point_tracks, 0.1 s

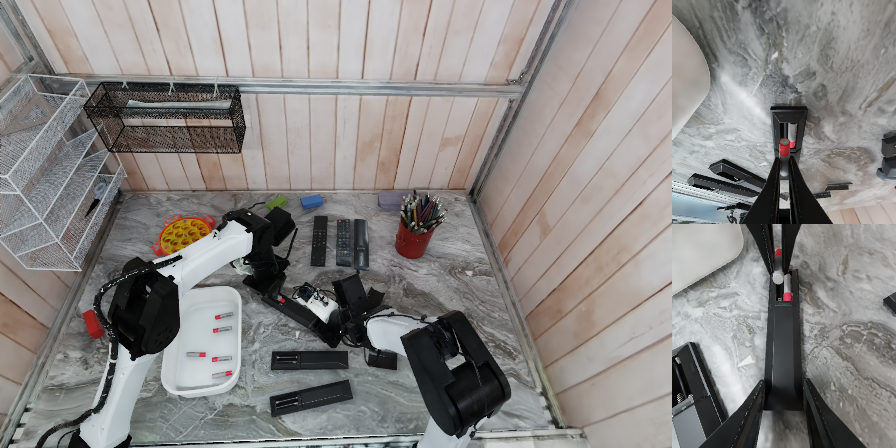R -46 238 914, -57 21 79, 53 -65 55, 40. L -151 171 926, 11 69 71, 52 -65 55, 9. Camera 879, 3 -64 -77
0: (346.3, 321.2, 0.819)
1: (310.1, 331.5, 0.897)
2: (323.8, 312.1, 0.931)
10: (262.8, 263.2, 0.840)
11: (278.3, 288.8, 0.934)
12: (271.1, 297.6, 0.918)

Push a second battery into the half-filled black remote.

0: (346.3, 321.2, 0.819)
1: (311.6, 329.4, 0.901)
2: (322.4, 314.0, 0.927)
10: (265.0, 266.0, 0.847)
11: (280.5, 292.5, 0.937)
12: (275.6, 298.6, 0.927)
